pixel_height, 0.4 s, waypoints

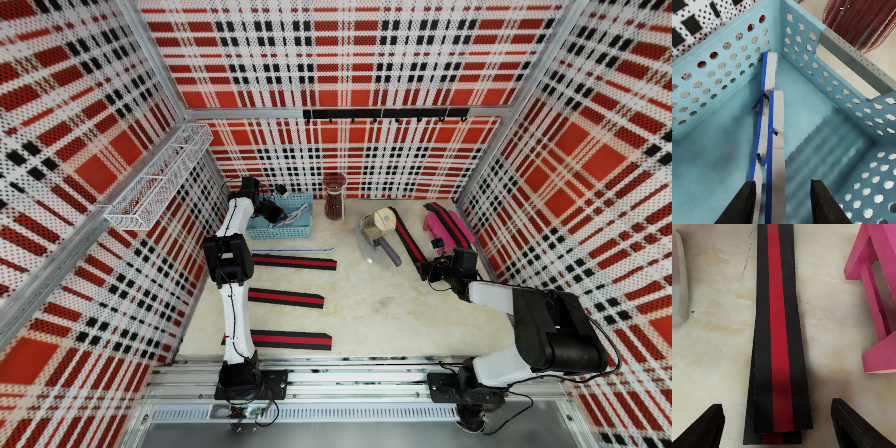R 349 753 425, -20 66 73, 96 0 27, 76. L -237 706 637, 44 78 44, 74 -3 -68, 38. Camera 798, 0 77 64, 100 0 0

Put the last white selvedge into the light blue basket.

R427263045500500500499 L275221137502498500501
